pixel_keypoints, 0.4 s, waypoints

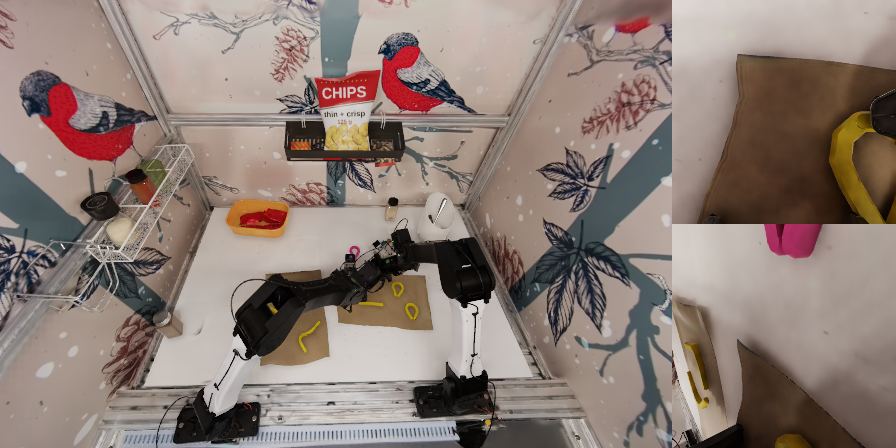R 95 182 970, -83 37 42, 56 55 62, 0. L 45 224 935, -2 17 99, 100 0 2, 54. Camera 858, 2 -67 -74

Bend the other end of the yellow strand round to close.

R557560499525574500528578500 L515600500525595501500595500
